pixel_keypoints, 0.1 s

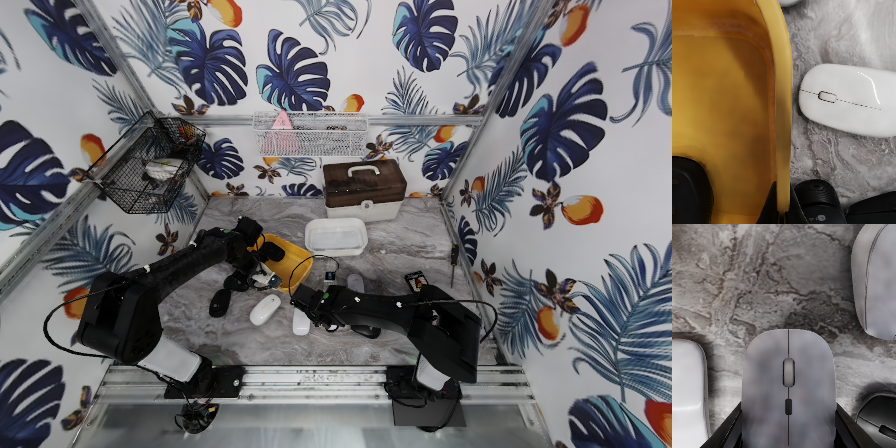R -16 281 737, 1 33 94, 100 0 -1, 55. L -252 179 769, 13 57 81, -49 74 -45, 4. Camera 796, 0 -63 -78

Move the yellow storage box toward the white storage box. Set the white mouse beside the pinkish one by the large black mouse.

R493631497490629497500629498 L410555500424581503427576497
